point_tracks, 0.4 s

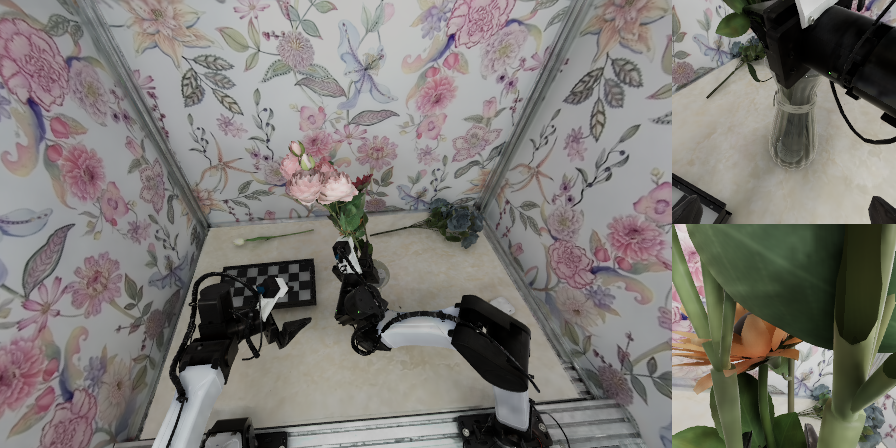R 65 56 713, 22 -80 56, 90 -6 -43, 28. L -93 193 665, 83 -19 52, 52 60 -61, 95. Camera 832, -3 -69 -72
0: (352.9, 289.7, 0.645)
1: (352.9, 246.3, 0.723)
2: (370.5, 245.8, 0.702)
10: (246.6, 323.8, 0.602)
11: (307.9, 324.6, 0.630)
12: (287.0, 287.3, 0.700)

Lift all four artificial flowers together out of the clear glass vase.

0: (358.6, 290.6, 0.635)
1: (348.6, 248.5, 0.717)
2: (365.4, 245.3, 0.704)
